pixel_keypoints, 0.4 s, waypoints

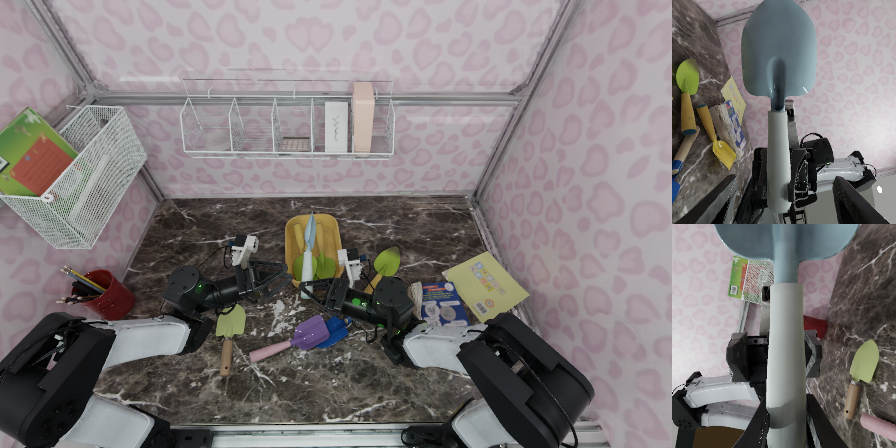R -64 137 654, -95 -26 19, 6 44 90, 24. L -112 108 660, 95 -27 12, 0 -41 -91, 69. Camera 803, 0 -64 -77

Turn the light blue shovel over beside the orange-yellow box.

R524621500470593517471597484 L416586517467552526471570514
